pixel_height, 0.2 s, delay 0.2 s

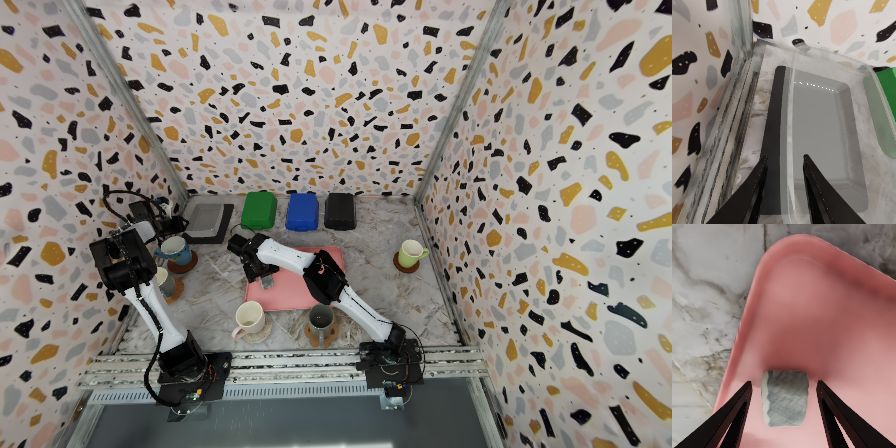R -234 867 465, -8 98 18, 89 -1 46, 68. L -605 825 667, 7 68 73, 96 -25 14, 35. Camera 891, 4 76 64, 100 -5 0

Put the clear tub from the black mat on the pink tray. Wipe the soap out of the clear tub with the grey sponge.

R264274025500500500467 L182223068500500500465
